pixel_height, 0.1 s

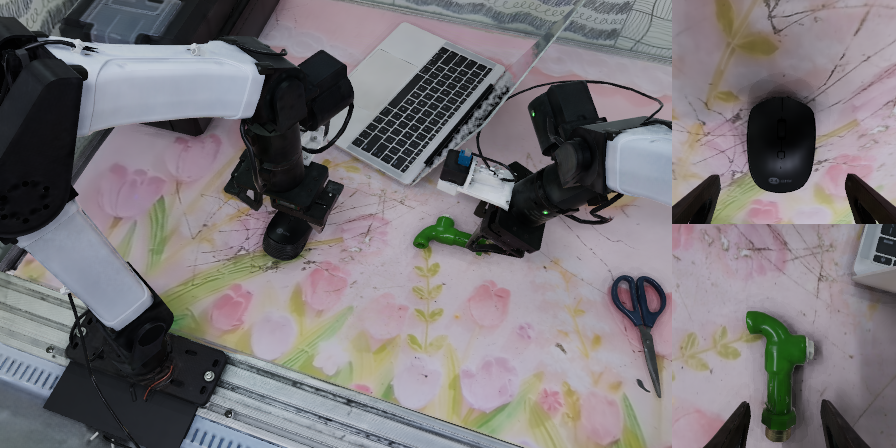R 173 653 393, -45 88 16, 35 1 94, 53. L -85 640 413, -1 100 -1, 92 1 -40, 91. Camera 699, -3 85 52, 100 3 0

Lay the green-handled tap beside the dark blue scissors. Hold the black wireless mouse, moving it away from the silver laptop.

R476225054500499502501 L288213059500500500500
